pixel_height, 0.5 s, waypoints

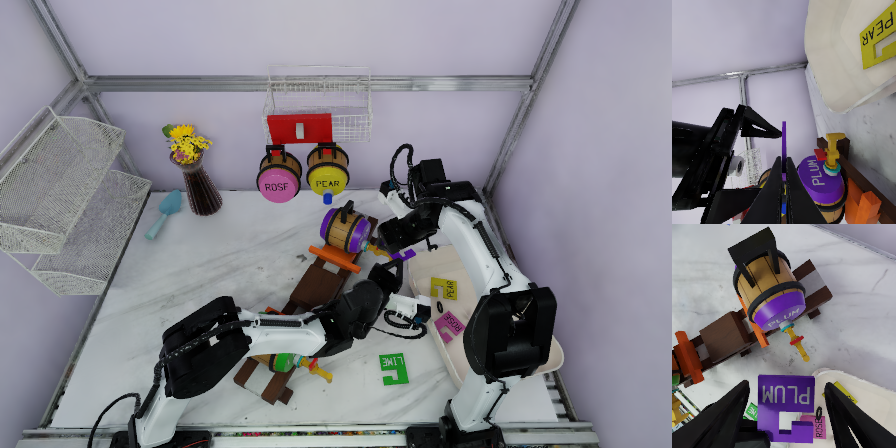R 135 681 520, -34 89 31, 83 13 54, 74. L 138 696 457, 55 10 83, -16 99 -2, 4. Camera 884, 0 77 64, 100 0 0

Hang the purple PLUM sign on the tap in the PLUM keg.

R416236243515493510501 L398264192501499499496
